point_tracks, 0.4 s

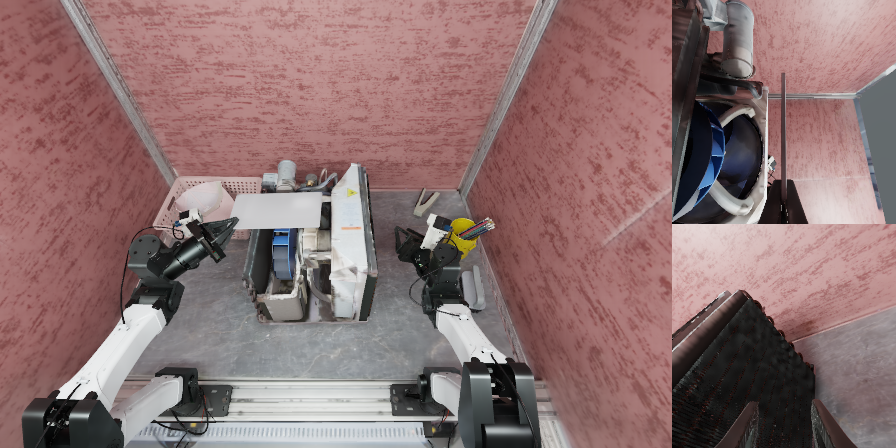R 186 20 825, -33 -66 68, 81 18 56, 41. L -242 -4 714, 71 -59 38, -8 -60 -80, 3. Camera 885, 0 -62 -79
0: (426.9, 264.0, 0.744)
1: (396.0, 229.5, 0.808)
2: (411.1, 233.1, 0.842)
10: (189.0, 254.0, 0.669)
11: (232.6, 219.4, 0.705)
12: (235.9, 225.2, 0.723)

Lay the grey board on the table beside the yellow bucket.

0: (435.2, 252.7, 0.658)
1: (392.3, 216.7, 0.694)
2: (395.7, 227.9, 0.745)
10: (210.3, 241.3, 0.635)
11: (255.1, 206.7, 0.678)
12: (257.2, 212.5, 0.693)
